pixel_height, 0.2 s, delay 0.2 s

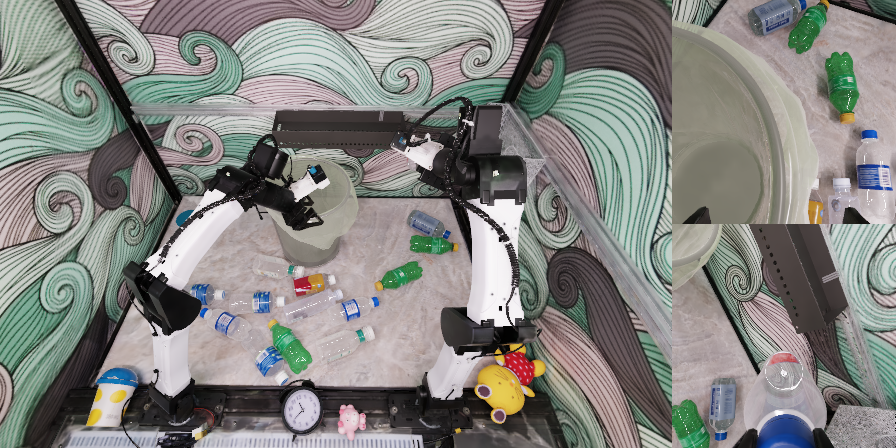R 196 417 544, -20 51 84, 40 -73 55, 28. L -54 575 525, 65 70 29, 39 1 -92, 70. Camera 879, 0 76 64, 100 0 0

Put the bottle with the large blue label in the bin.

R423158462500500500495 L320215282499497501499
